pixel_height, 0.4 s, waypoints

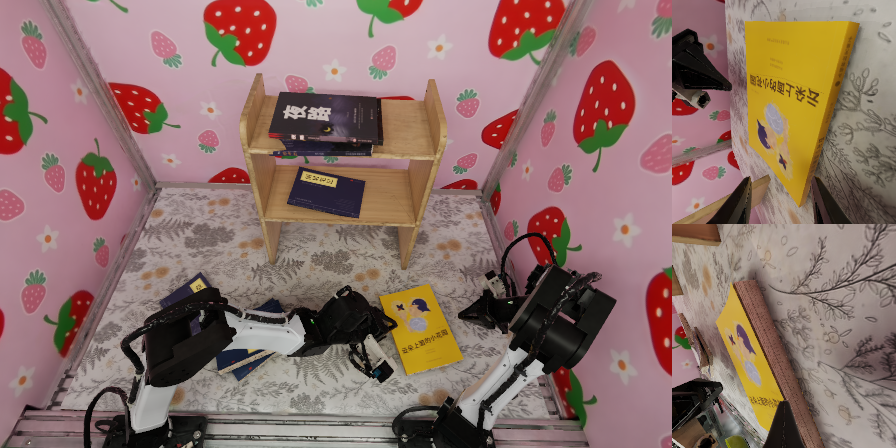R 335 820 380, -68 71 20, 67 71 -23, 0. L 133 803 335, 77 57 26, -53 82 -21, 43. Camera 872, 1 77 64, 100 -1 0

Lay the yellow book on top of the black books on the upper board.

R456320025506498510500 L389330041505496493501
